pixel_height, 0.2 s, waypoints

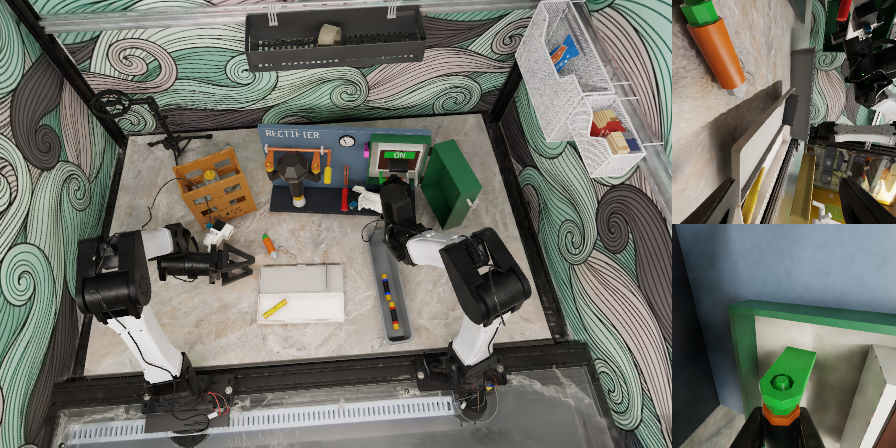R 137 879 570, 5 36 93, 2 -93 36, 19. L -222 921 360, 96 26 6, 26 -97 1, 71. Camera 992, -1 89 46, 100 1 0

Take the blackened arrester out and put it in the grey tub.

R398182114501501500481 L248266071500500500501
